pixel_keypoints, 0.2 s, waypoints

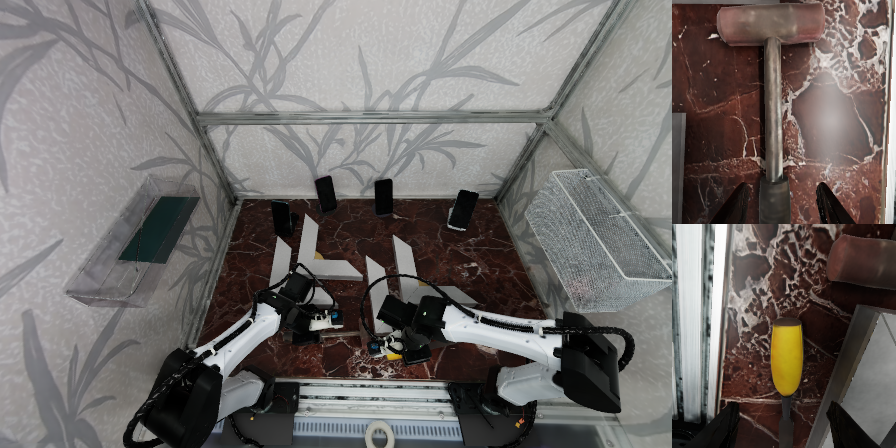R 191 343 762, -2 63 78, -20 -77 61, 58. L -48 320 808, 47 56 68, 3 76 -65, 47. Camera 892, -3 -62 -79

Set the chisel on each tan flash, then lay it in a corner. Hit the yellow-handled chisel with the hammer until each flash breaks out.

R579664500573705503564665497 L462640495487673500487643492
